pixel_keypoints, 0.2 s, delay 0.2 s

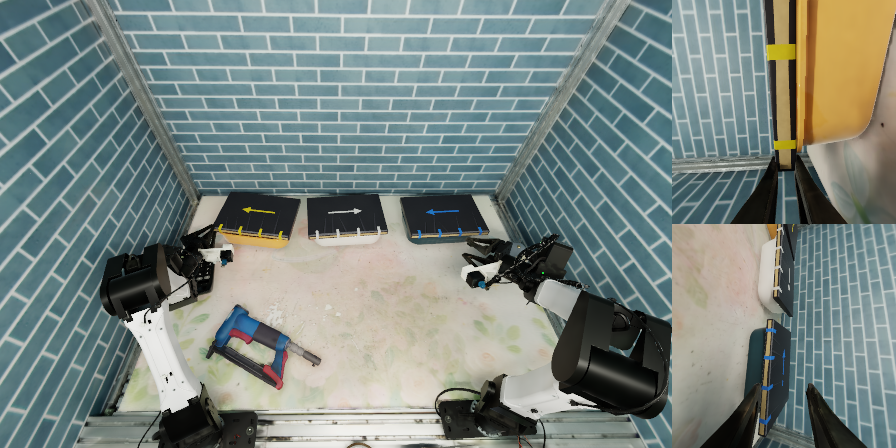R 355 66 790, -62 -37 69, -7 -85 -52, 48. L -388 19 925, 29 -71 64, -2 67 75, 18. Camera 800, 1 -64 -77

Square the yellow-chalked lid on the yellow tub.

R678569500630554503634519497 L352556494377515488375508503
